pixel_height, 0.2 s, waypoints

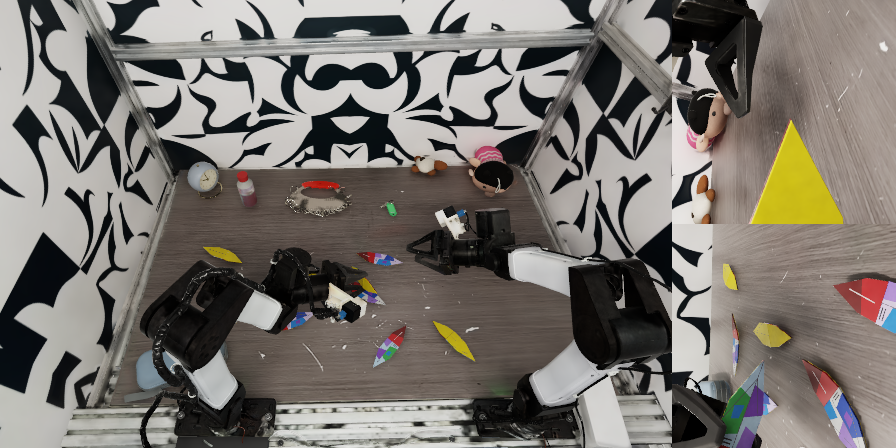R 183 758 480, -88 41 26, 44 89 10, 65. L 48 782 419, 90 31 31, -12 86 -50, 32. Camera 882, -1 80 60, 100 1 0

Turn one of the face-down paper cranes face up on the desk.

R403249147491486528499 L367267146530523485494
